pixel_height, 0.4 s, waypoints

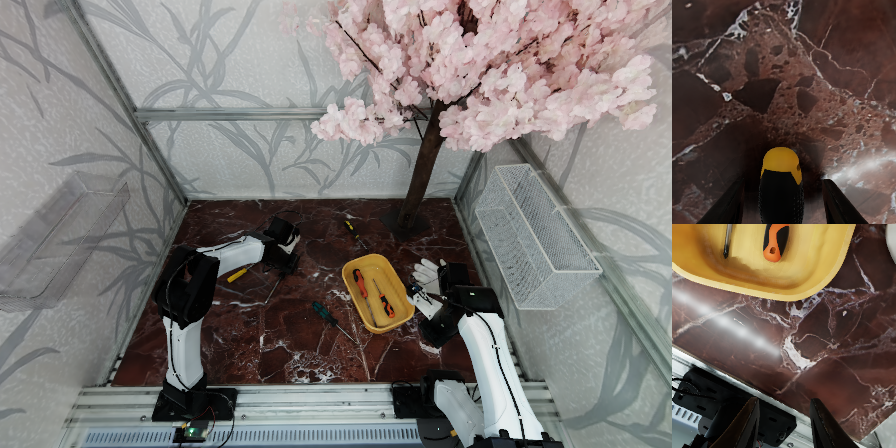R 245 755 265, -6 99 11, 83 -2 56, 36. L -169 868 539, 15 93 32, 92 -1 -39, 55. Camera 884, 0 77 64, 100 0 0

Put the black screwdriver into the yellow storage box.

R432332129500500500499 L288265015499500501458
